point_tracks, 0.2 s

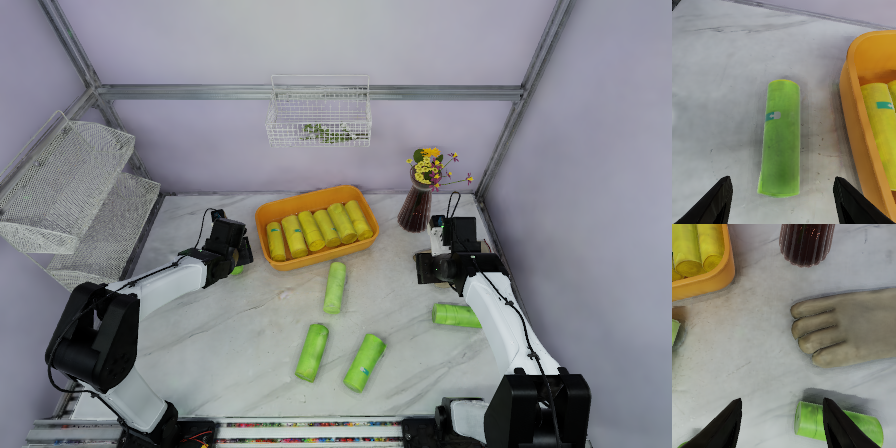R 233 103 840, -4 10 99, 100 -7 5, 58. L -287 73 945, -19 -7 98, 96 -21 17, 70. Camera 883, 0 -63 -77
0: (450.4, 267.7, 0.721)
1: (416.3, 267.7, 0.838)
2: (447.6, 265.3, 0.842)
10: (225.3, 258.0, 0.827)
11: (247.5, 246.9, 0.952)
12: (214.0, 254.3, 0.937)

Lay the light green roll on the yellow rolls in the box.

0: (450.4, 267.7, 0.721)
1: (416.2, 267.7, 0.838)
2: (447.8, 265.3, 0.842)
10: (218.1, 258.2, 0.830)
11: (245.1, 245.0, 0.952)
12: (212.2, 251.1, 0.945)
